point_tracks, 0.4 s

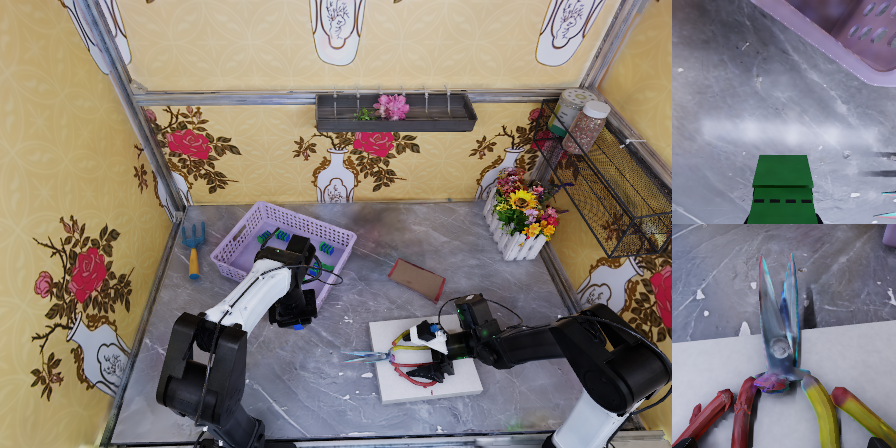R 176 310 891, -87 32 38, 3 -74 67, 81. L -88 229 873, 7 64 76, 99 -14 3, 22. Camera 910, 0 -67 -74
0: (461.0, 345.4, 0.845)
1: (412.7, 376.8, 0.857)
2: (408.2, 335.2, 0.925)
10: (289.7, 297.6, 0.782)
11: (307.1, 321.8, 0.874)
12: (289.2, 324.6, 0.873)

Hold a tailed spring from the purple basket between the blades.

0: (461.0, 345.4, 0.845)
1: (412.7, 377.0, 0.857)
2: (408.2, 335.0, 0.925)
10: (302.9, 322.8, 0.774)
11: (319.0, 345.2, 0.865)
12: (302.9, 347.5, 0.865)
